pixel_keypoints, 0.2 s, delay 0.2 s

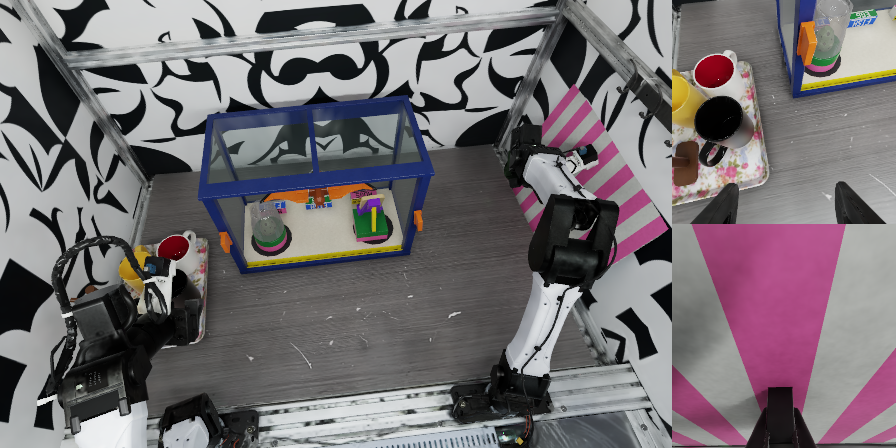R 562 -86 914, 85 20 48, 12 82 -56, 14. L -286 149 689, 6 -21 98, 100 4 -5, 60. Camera 889, -3 -56 -83

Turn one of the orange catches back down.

R696412455724428453728438461 L311668500370621499325618500
